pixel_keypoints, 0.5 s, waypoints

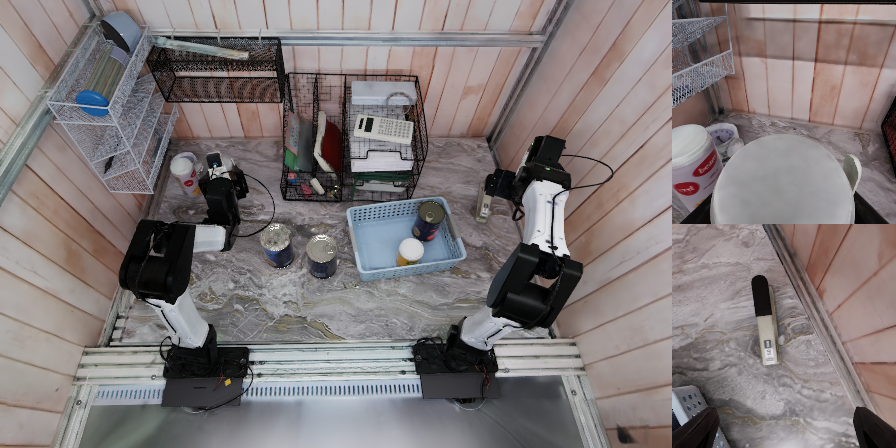R 454 -79 936, 23 1 97, 91 35 -22, 85. L -315 -146 1016, -27 -72 63, 96 -22 16, 67. Camera 948, 1 -53 -85

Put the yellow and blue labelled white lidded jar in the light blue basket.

R688446500654443501699465499 L406459434418403427391411435
